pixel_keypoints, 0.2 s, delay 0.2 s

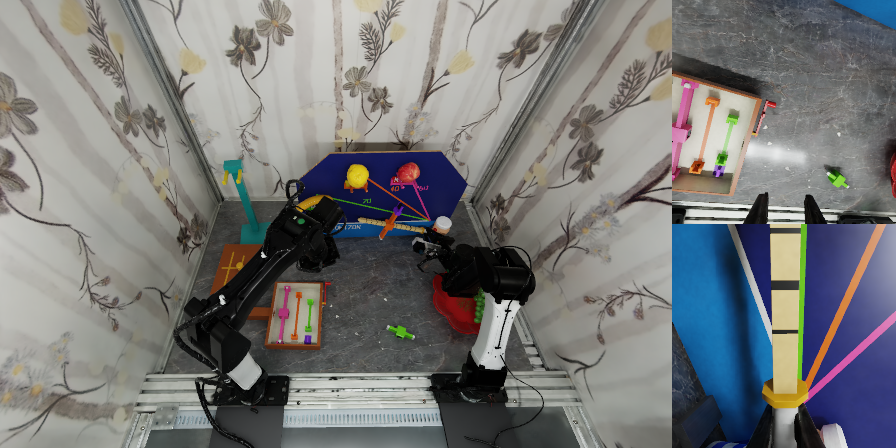R 346 30 1026, -32 -70 63, 34 -71 -62, 14. L -33 110 767, 16 43 89, 93 -36 0, 25. Camera 912, 1 -63 -78

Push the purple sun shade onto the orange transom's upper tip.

R609547510591510500594505507 L478536500497553500480563500
